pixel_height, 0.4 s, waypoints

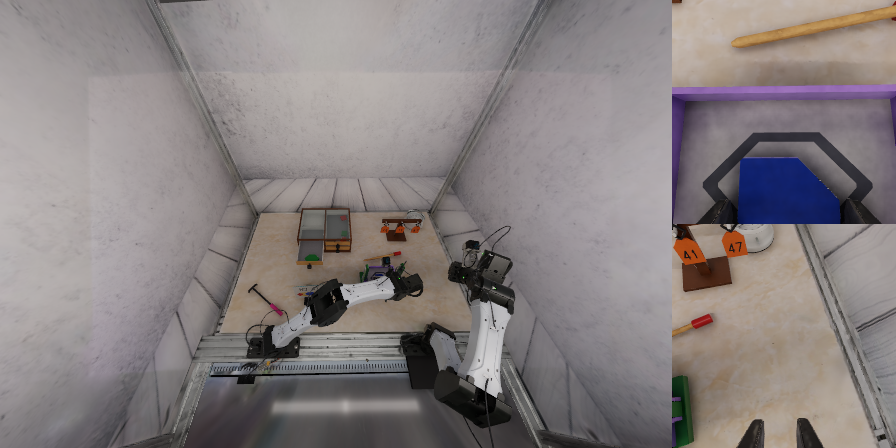R 452 649 338, 19 71 68, 97 -1 -25, 20. L 210 824 364, -3 80 60, 100 1 3, 63. Camera 902, 0 76 65, 100 0 0

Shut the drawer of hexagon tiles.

R456268253500500500501 L382281121500504491499
